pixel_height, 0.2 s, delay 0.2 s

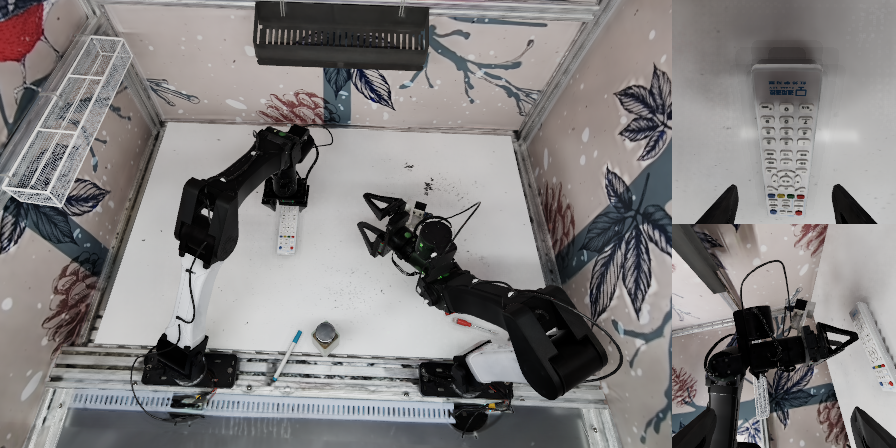R 78 743 448, -70 9 71, -7 98 -19, 89. L -114 878 544, -3 100 -2, 100 3 -3, 64. Camera 945, 1 87 49, 100 -2 0

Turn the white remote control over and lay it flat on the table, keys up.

R366214196498501499499 L287202091504500498502
